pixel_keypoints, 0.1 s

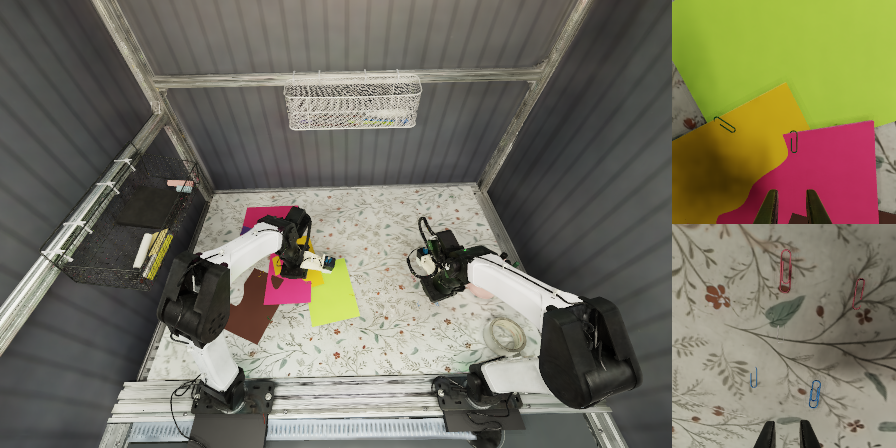R 284 204 792, -2 51 86, 94 -28 19, 16. L -100 152 834, 19 58 79, -15 81 -56, 18. Camera 821, -3 -62 -79

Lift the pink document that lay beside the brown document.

R596580510576605506589596511 L447541491459575500461554502
